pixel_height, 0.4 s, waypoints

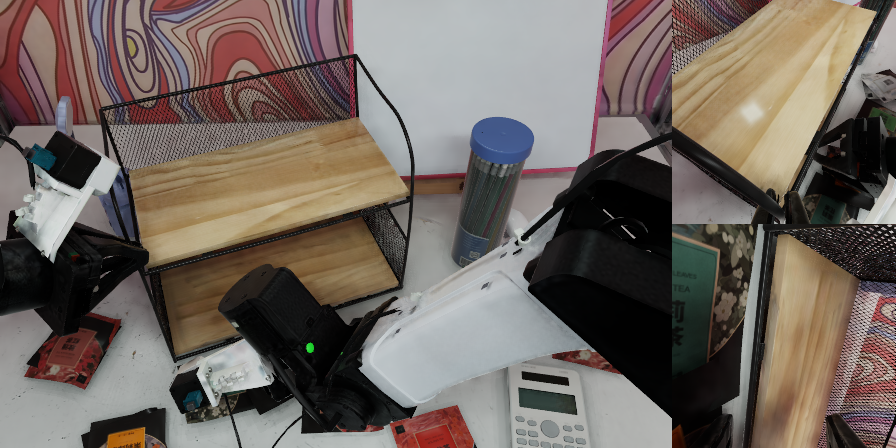R -96 533 362, -43 60 67, -34 -80 50, 51. L -195 384 339, 58 51 64, 75 -1 -66, 4. Camera 572, -1 71 70, 100 2 0

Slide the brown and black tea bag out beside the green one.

R265334063497498498501 L131255188500500500497
